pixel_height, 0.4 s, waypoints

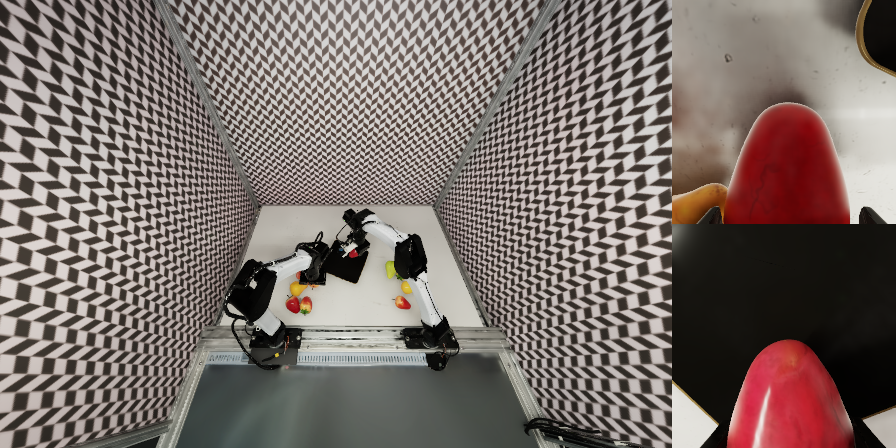R 98 820 492, -2 100 -3, -57 2 82, 52. L -107 844 334, -1 100 -2, 100 1 -3, 67. Camera 882, -1 78 63, 100 1 0

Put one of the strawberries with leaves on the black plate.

R357251043503502497497 L315282030502501499499
